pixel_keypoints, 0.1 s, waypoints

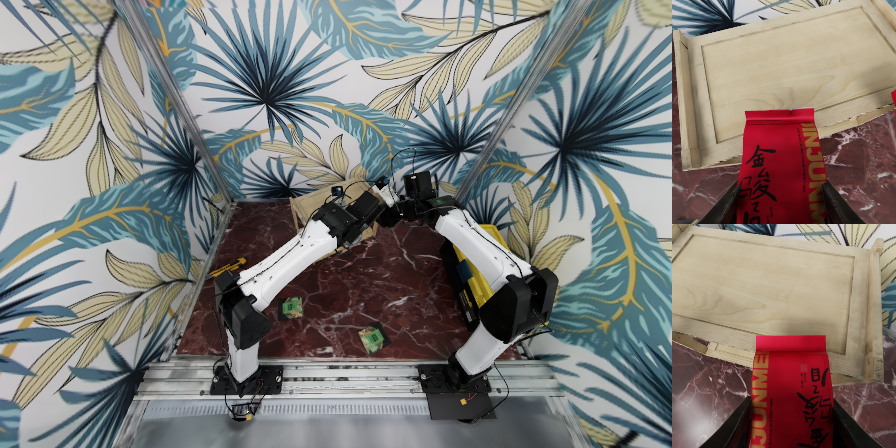R 142 -41 739, -52 0 85, 73 -52 45, 51. L 4 4 677, -14 -9 99, 98 -13 13, 52. Camera 797, 2 -62 -78

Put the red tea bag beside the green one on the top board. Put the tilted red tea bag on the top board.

R570471478536478485548465477 L506505499506494498487501493
